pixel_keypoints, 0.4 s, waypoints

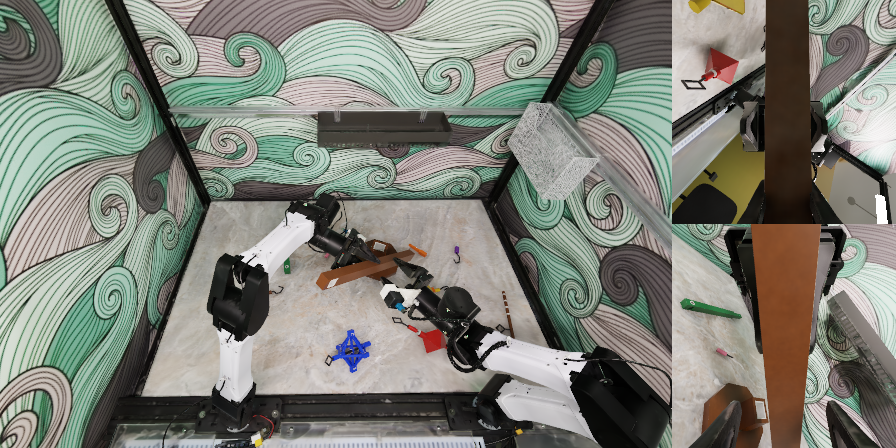R 140 119 776, -65 -57 50, 43 -82 -38, 61. L 91 102 755, 88 48 -3, 43 -81 -39, 28. Camera 876, 1 -65 -76

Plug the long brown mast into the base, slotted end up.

R587611514542582513560543509 L494526500538557507535566493
